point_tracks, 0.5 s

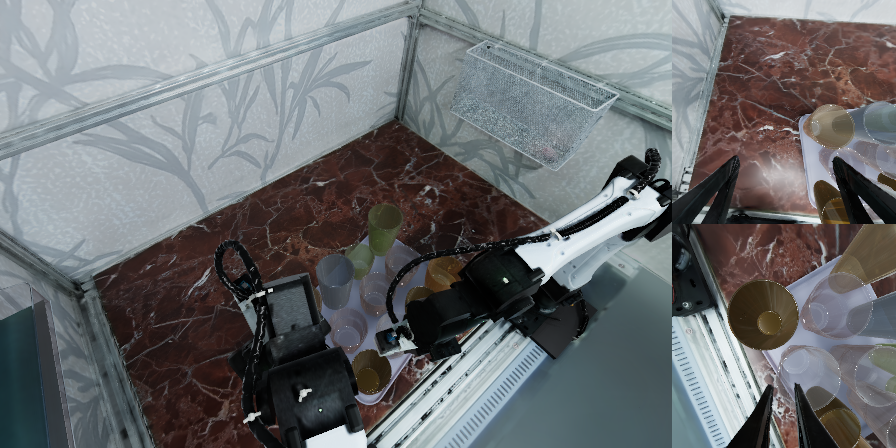R 136 227 620, -39 59 71, -31 -81 50, 24. L -103 181 528, -40 13 91, 73 -55 40, 94. Camera 759, 0 -60 -80
0: (447.2, 319.2, 0.535)
1: (412.1, 354.5, 0.609)
2: (402.6, 331.9, 0.631)
10: (293.2, 352.1, 0.419)
11: (300.0, 312.3, 0.551)
12: (242.8, 360.6, 0.505)

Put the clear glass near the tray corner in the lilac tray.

0: (468.0, 283.9, 0.543)
1: (433.5, 341.2, 0.596)
2: (412.4, 283.8, 0.657)
10: (293.2, 351.9, 0.419)
11: (300.1, 312.1, 0.552)
12: (242.6, 360.6, 0.505)
